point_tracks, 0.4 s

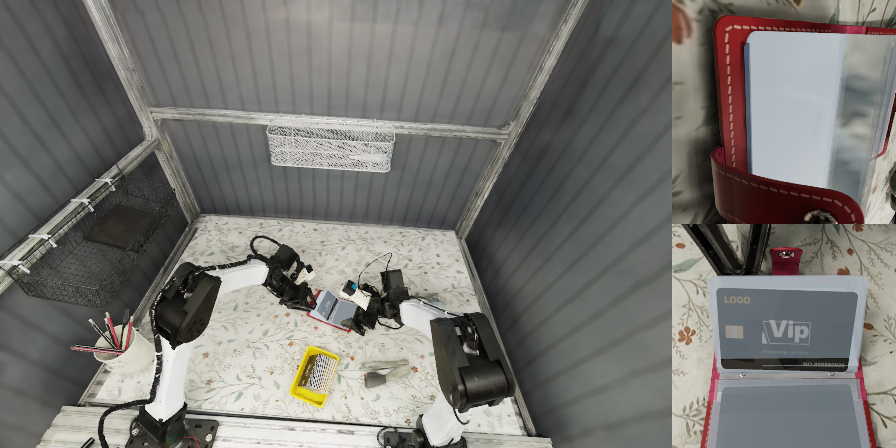R 46 270 850, -71 25 65, 37 -66 66, 95. L -82 272 877, 64 65 41, 71 -30 -64, 33. Camera 843, 3 -70 -71
0: (381.7, 307.7, 0.771)
1: (344.1, 326.0, 0.812)
2: (356.3, 294.5, 0.888)
10: (284.5, 286.9, 0.828)
11: (316.4, 306.4, 0.861)
12: (305.9, 308.1, 0.894)

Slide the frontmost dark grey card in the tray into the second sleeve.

0: (383.5, 308.2, 0.767)
1: (345.3, 326.6, 0.807)
2: (357.6, 294.8, 0.883)
10: (284.5, 284.1, 0.812)
11: (317.6, 303.6, 0.842)
12: (307.0, 305.5, 0.878)
